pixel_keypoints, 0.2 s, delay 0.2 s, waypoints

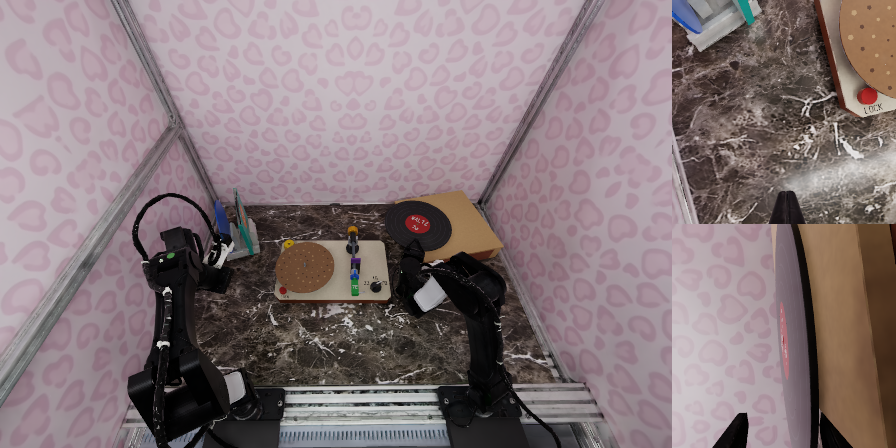R 272 78 976, 33 -65 68, -4 71 70, 43. L -309 157 783, 12 28 95, 97 18 -17, 0. Camera 888, -1 -65 -76

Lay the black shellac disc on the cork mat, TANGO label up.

R571575509577533527575539495 L366577500395585499386582501
